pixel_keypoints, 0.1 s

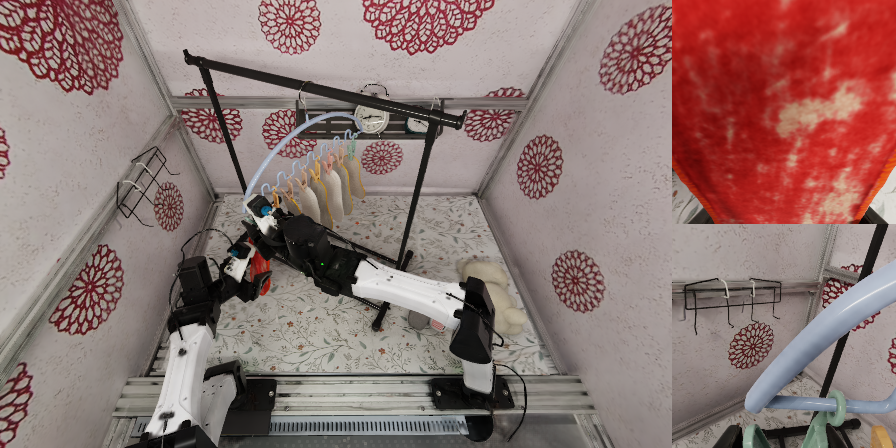R -184 -13 627, -75 -48 45, 65 -67 37, 42. L -213 121 764, 50 -31 80, 82 46 -34, 64. Camera 865, 0 -64 -77

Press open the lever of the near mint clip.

R452533479404506477427476482 L383584512424579534406556524
